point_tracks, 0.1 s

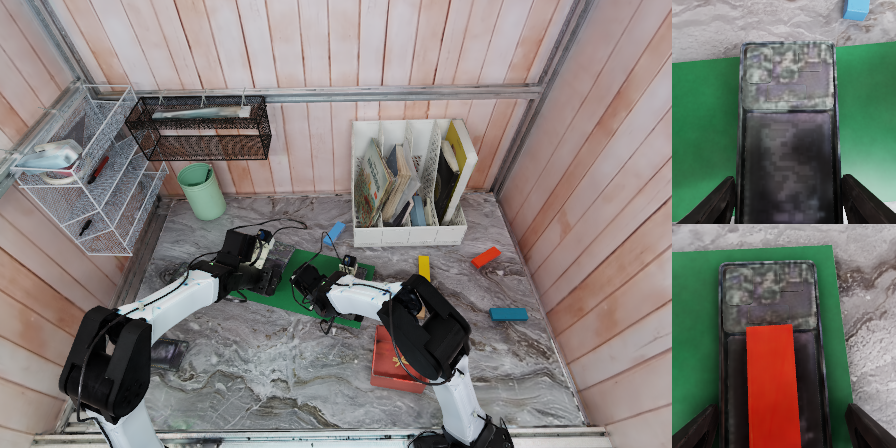R 25 202 953, 24 15 96, 93 24 -27, 87. L -188 134 942, 22 12 97, 93 27 -24, 75. Camera 889, -2 -63 -78
0: (334.0, 302.1, 0.838)
1: (326.6, 293.6, 0.967)
2: (364.4, 305.6, 0.938)
10: (243.3, 276.1, 0.825)
11: (280.8, 280.5, 0.930)
12: (248.9, 269.5, 0.953)

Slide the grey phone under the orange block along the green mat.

0: (336.9, 290.8, 0.804)
1: (332.1, 284.8, 0.928)
2: (358.0, 288.0, 0.915)
10: (243.2, 276.1, 0.825)
11: (277.8, 279.5, 0.932)
12: (251.8, 270.5, 0.951)
